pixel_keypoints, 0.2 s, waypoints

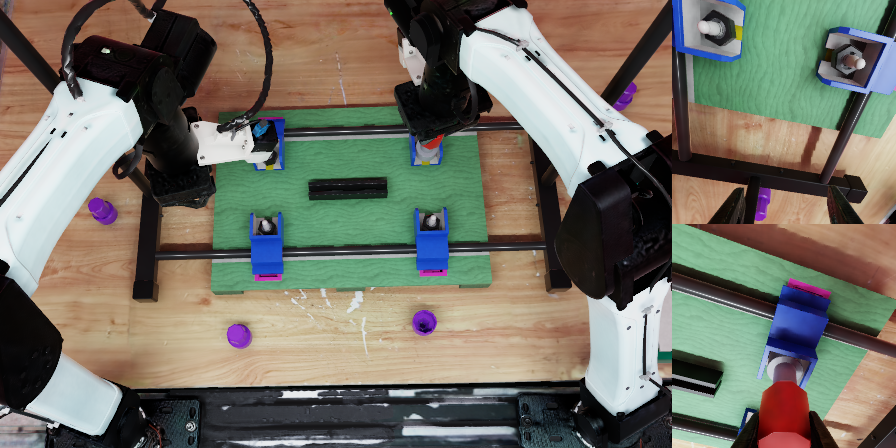R 128 -121 811, 2 33 94, 95 -31 9, 30. L -179 -54 777, 3 32 95, 24 92 -32, 49. Camera 846, -3 -32 -95

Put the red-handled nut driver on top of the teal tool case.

R608289503580358508608368497 L332372500364475499355398501
